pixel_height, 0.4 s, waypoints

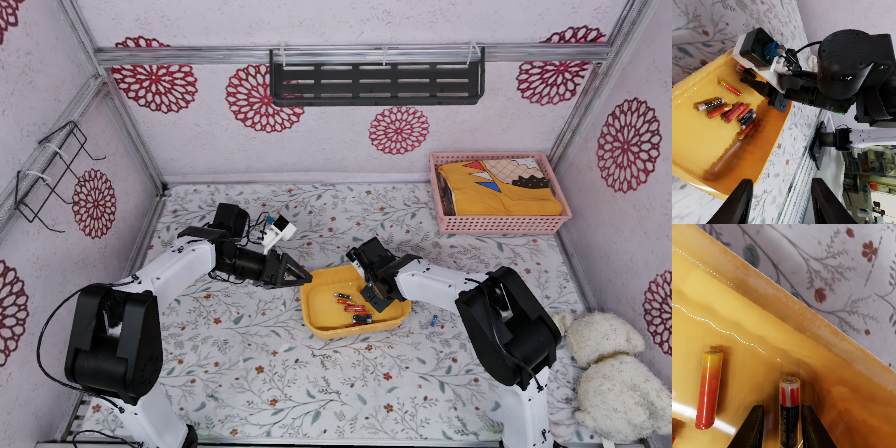R 93 861 489, 2 90 43, 73 -31 61, 26. L -90 715 433, 89 46 -4, 41 -83 -39, 42. Camera 882, -2 78 63, 100 3 0

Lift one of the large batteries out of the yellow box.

R384291020498501500474 L302279168500500500501
